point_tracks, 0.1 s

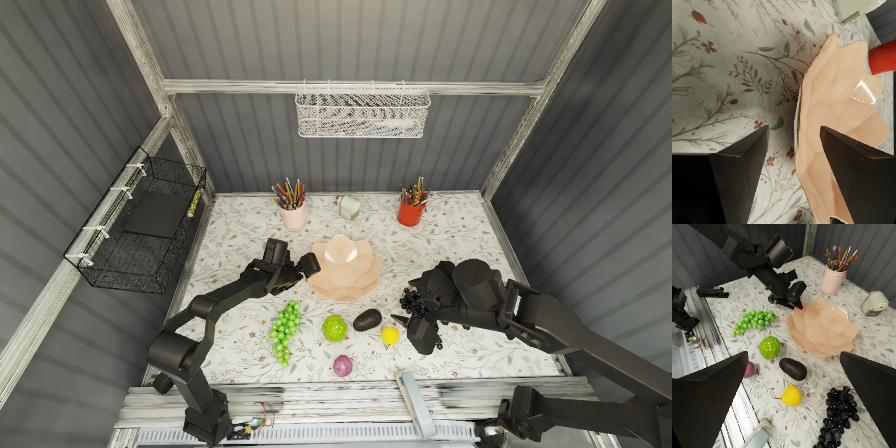R 148 163 619, -66 7 75, 53 -66 53, 86. L -95 158 930, 49 8 87, 78 -49 -40, 46. Camera 882, 0 -63 -78
0: (460.3, 308.5, 0.530)
1: (394.7, 320.9, 0.591)
2: (414.8, 281.2, 0.648)
10: (282.0, 276.1, 0.826)
11: (314.2, 268.9, 0.917)
12: (299.0, 277.6, 0.943)

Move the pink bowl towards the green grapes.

0: (460.4, 308.4, 0.530)
1: (394.8, 321.0, 0.591)
2: (414.8, 281.1, 0.648)
10: (284.5, 275.7, 0.835)
11: (310.9, 271.6, 0.934)
12: (306.0, 274.4, 0.943)
